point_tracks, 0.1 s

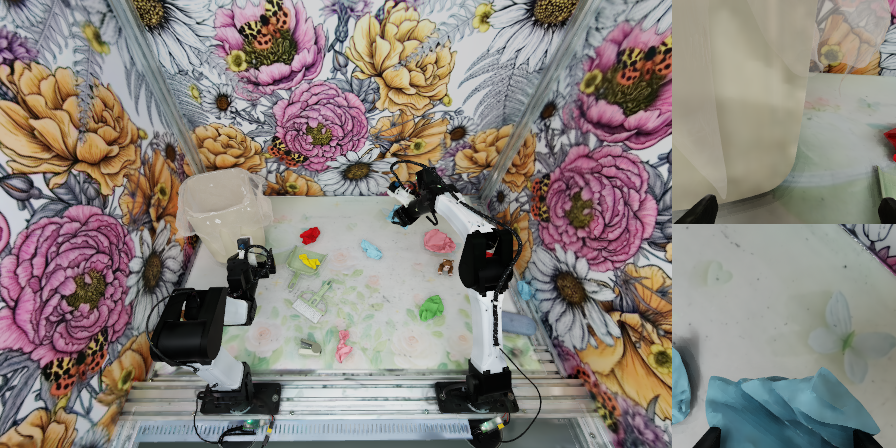R 230 -30 1022, -35 22 91, 71 -57 41, 65. L -262 94 923, -6 -56 82, 100 -7 2, 94. Camera 880, -1 -64 -77
0: (420.5, 206.3, 0.913)
1: (392.4, 222.3, 1.004)
2: (407.0, 209.2, 1.039)
10: (248.5, 279.6, 0.824)
11: (273.2, 251.6, 0.925)
12: (238.1, 254.2, 0.922)

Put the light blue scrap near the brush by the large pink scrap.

0: (427.6, 202.5, 0.935)
1: (402.9, 215.0, 1.035)
2: (410.4, 208.7, 1.053)
10: (248.5, 279.6, 0.825)
11: (273.2, 251.6, 0.925)
12: (238.1, 254.2, 0.922)
